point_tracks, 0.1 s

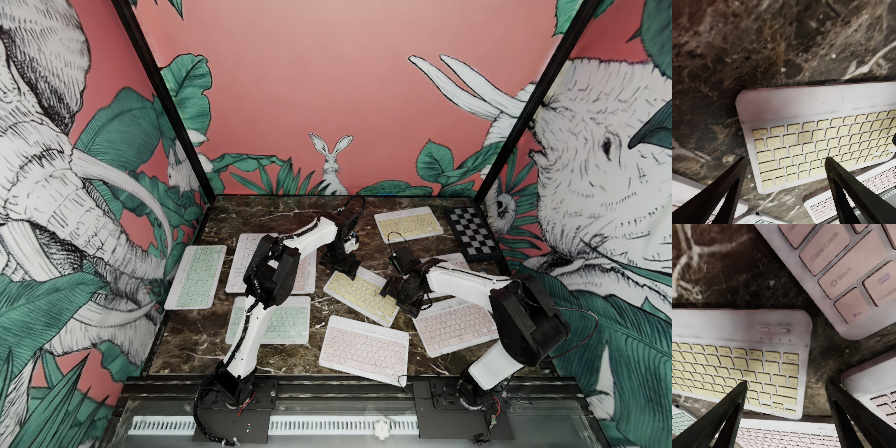R 188 254 894, -18 56 81, 82 54 -18, 80. L 22 166 953, 18 71 68, 83 25 -49, 81. Camera 869, 1 -64 -77
0: (410.0, 289.9, 0.797)
1: (381.6, 294.5, 0.903)
2: (408.7, 313.0, 0.885)
10: (335.9, 250.1, 0.872)
11: (355.2, 278.2, 0.928)
12: (330.2, 268.1, 0.978)

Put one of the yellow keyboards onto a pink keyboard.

0: (408.8, 290.1, 0.804)
1: (380.2, 294.0, 0.910)
2: (406.9, 312.3, 0.894)
10: (335.5, 252.6, 0.881)
11: (354.5, 280.3, 0.938)
12: (329.7, 270.4, 0.986)
